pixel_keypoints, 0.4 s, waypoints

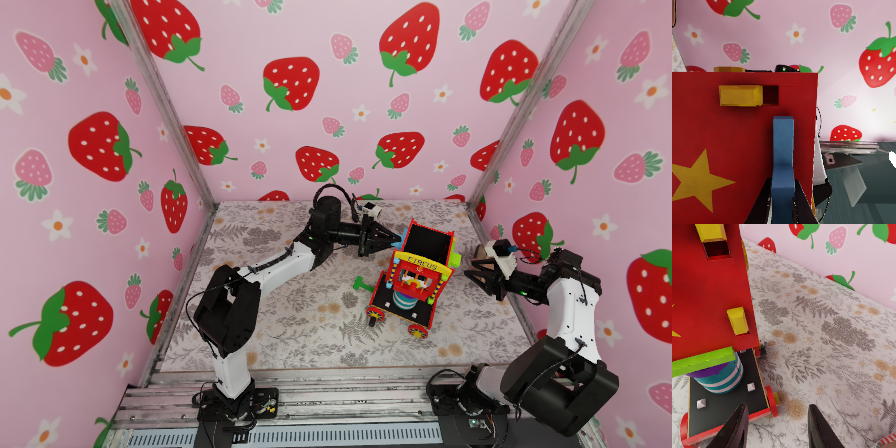R 372 122 740, -66 -18 73, 69 -54 48, 41. L 149 42 691, 99 13 -11, 1 -68 -73, 12. Camera 863, 1 -67 -74

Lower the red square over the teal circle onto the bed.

R687590500630579497642556503 L511544586553549595552555581
